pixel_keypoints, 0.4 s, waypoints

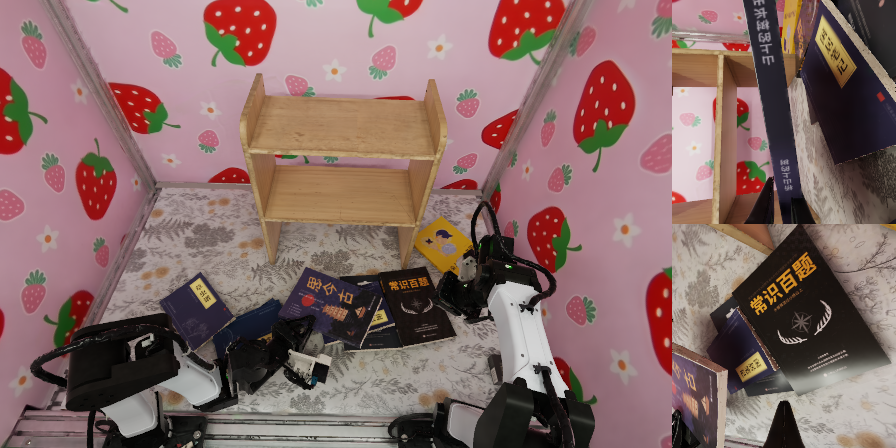R 232 174 792, -34 30 89, 81 57 12, 0. L -60 226 801, 64 -46 62, -10 75 65, 12. Camera 872, 1 -64 -77

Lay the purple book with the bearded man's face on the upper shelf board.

R637604500 L416643402464595395463586402
